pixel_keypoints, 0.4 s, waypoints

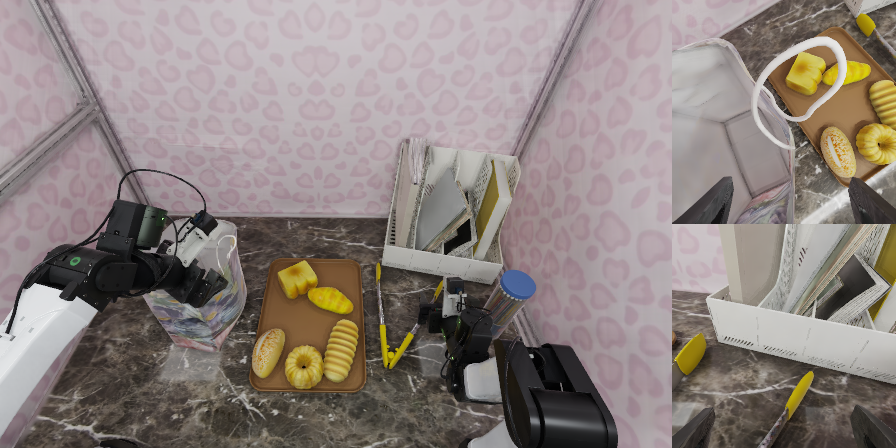R 262 179 838, -2 -51 86, 100 -6 -2, 93. L -252 97 654, 31 17 94, 83 44 -35, 82. Camera 810, 2 -71 -71

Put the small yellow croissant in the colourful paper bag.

R619663500 L360552438428570453377564444
